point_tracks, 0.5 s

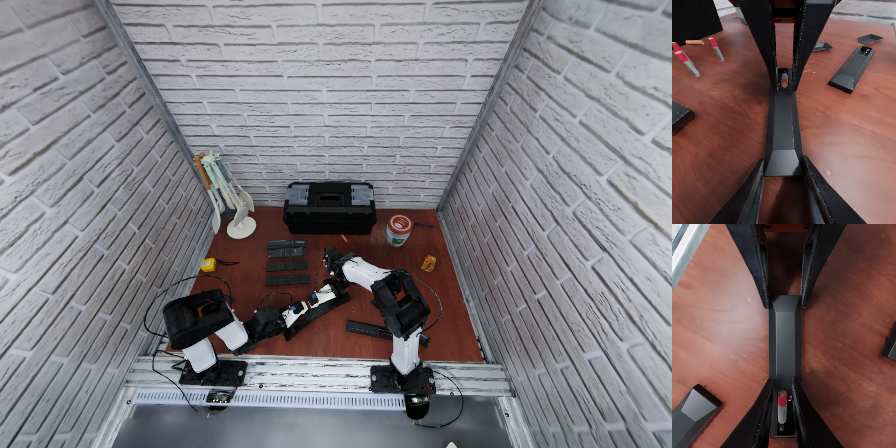R -27 299 910, -36 73 58, -49 -68 55, 20. L -116 351 902, 75 0 66, 49 67 -55, 40. Camera 932, -1 -64 -77
0: (340.7, 284.4, 0.840)
1: (331.5, 307.5, 0.899)
2: (326.5, 298.5, 0.921)
10: (275.8, 326.8, 0.823)
11: (308.6, 325.0, 0.885)
12: (301.9, 310.7, 0.919)

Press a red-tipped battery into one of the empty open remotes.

0: (340.2, 284.7, 0.840)
1: (330.9, 307.6, 0.899)
2: (326.2, 299.0, 0.920)
10: (275.8, 326.8, 0.823)
11: (308.0, 323.8, 0.888)
12: (302.4, 311.8, 0.916)
